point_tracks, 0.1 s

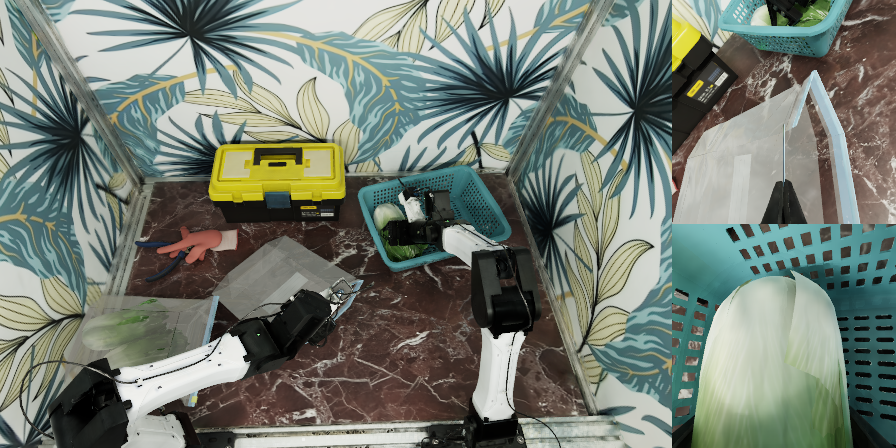R 164 21 1132, -48 2 88, 87 -7 48, 83. L -30 166 891, 33 -24 91, 65 76 -4, 1. Camera 996, 1 -56 -83
0: (425.4, 231.7, 1.027)
1: (380.6, 233.3, 1.107)
2: (410.8, 230.2, 1.157)
10: (299.4, 326.7, 0.781)
11: (325.5, 304.7, 0.890)
12: (319.0, 297.2, 0.891)

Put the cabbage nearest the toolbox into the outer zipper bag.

0: (425.5, 232.9, 1.028)
1: (382.7, 234.6, 1.112)
2: (410.0, 232.1, 1.155)
10: (297.2, 323.4, 0.769)
11: (328.2, 304.1, 0.874)
12: (321.9, 297.0, 0.877)
